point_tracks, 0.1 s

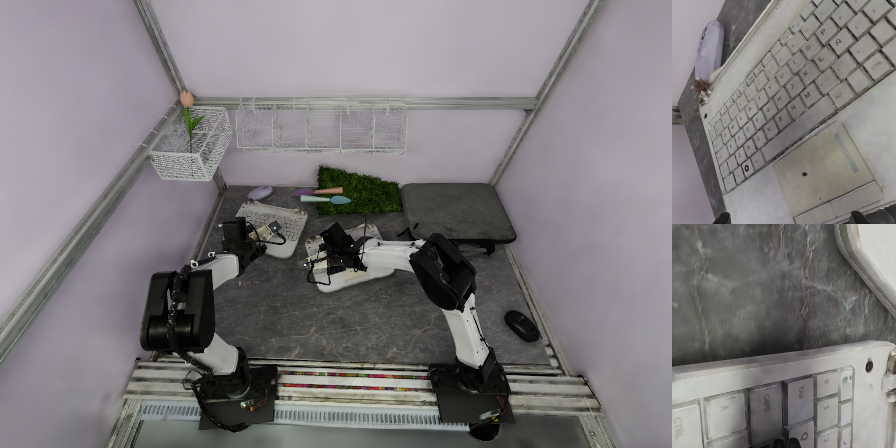R -44 120 957, -44 18 88, -24 -97 8, 0. L -271 45 937, -1 -22 98, 54 82 19, 50. Camera 858, 0 -63 -78
0: (338.9, 256.2, 0.851)
1: (323.8, 261.8, 0.956)
2: (322.5, 256.1, 0.957)
10: (244.2, 248.1, 0.820)
11: (261.3, 245.7, 0.944)
12: (249.0, 228.8, 0.930)

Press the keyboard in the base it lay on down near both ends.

0: (339.6, 250.8, 0.825)
1: (323.3, 256.1, 0.929)
2: (322.1, 250.2, 0.930)
10: (244.1, 248.2, 0.820)
11: (261.3, 245.7, 0.944)
12: (248.9, 228.8, 0.930)
